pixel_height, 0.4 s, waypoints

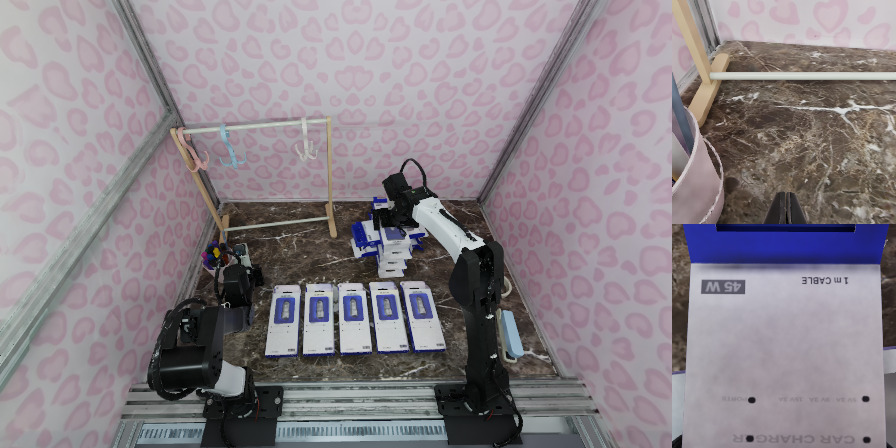R 190 734 618, -4 90 43, 100 0 8, 98. L -285 782 488, -15 37 92, 99 0 16, 0. Camera 876, 0 77 64, 100 0 0

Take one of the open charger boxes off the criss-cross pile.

R391224138500500499496 L249263094
